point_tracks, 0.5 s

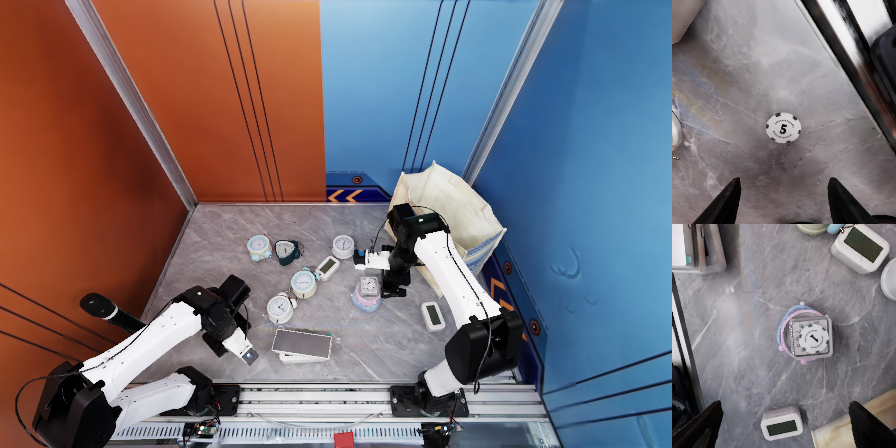R 135 153 774, -26 60 76, 11 -76 64, 93. L -288 330 792, 0 64 77, -64 59 -49, 61. Camera 901, 0 -65 -76
0: (403.7, 257.0, 0.683)
1: (384.7, 298.1, 0.738)
2: (384.7, 262.0, 0.810)
10: (221.2, 324.7, 0.700)
11: (222.6, 351.6, 0.772)
12: (245.9, 329.1, 0.812)

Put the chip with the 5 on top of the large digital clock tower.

0: (403.7, 257.0, 0.683)
1: (384.6, 298.3, 0.737)
2: (384.7, 261.9, 0.810)
10: (227.4, 330.8, 0.736)
11: (227.9, 356.0, 0.808)
12: (249.9, 334.5, 0.848)
